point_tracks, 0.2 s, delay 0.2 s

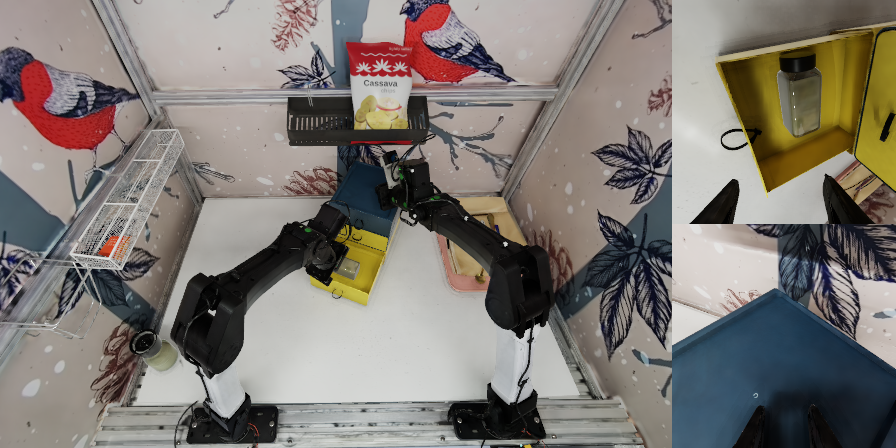R 135 -102 932, -34 -28 90, 92 -30 25, 33. L -4 115 874, 26 35 90, 48 -86 19, 58. Camera 884, 0 -64 -77
0: (404.5, 197.3, 0.824)
1: (374.5, 191.2, 0.925)
2: (390.6, 186.2, 0.939)
10: (321.4, 255.0, 0.766)
11: (341.4, 253.9, 0.881)
12: (327.6, 279.2, 0.867)

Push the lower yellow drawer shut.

0: (403.9, 203.4, 0.834)
1: (374.9, 200.8, 0.939)
2: (390.8, 195.6, 0.952)
10: (305.0, 283.2, 0.766)
11: (326.9, 276.8, 0.877)
12: (320.2, 288.5, 0.878)
